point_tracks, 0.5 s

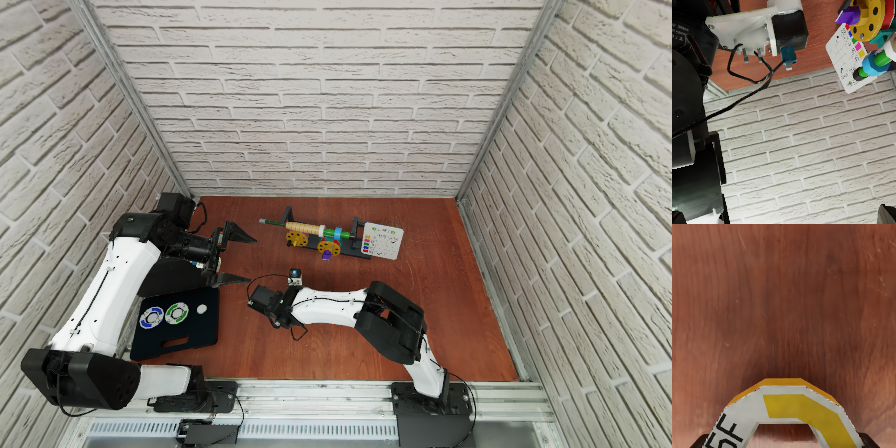R -122 256 858, -4 21 98, 100 3 3, 66. L -209 85 671, 82 28 50, 3 -90 44, 92. Camera 881, 0 -63 -78
0: (291.3, 312.4, 0.741)
1: (281.5, 308.2, 0.857)
2: (310.1, 308.8, 0.860)
10: (193.3, 247.9, 0.611)
11: (251.6, 237.9, 0.696)
12: (243.6, 283.2, 0.646)

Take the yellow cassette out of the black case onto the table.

0: (291.2, 316.2, 0.761)
1: (284.4, 310.7, 0.879)
2: (309.9, 311.3, 0.879)
10: (193.3, 247.9, 0.611)
11: (251.5, 237.9, 0.696)
12: (243.5, 283.3, 0.646)
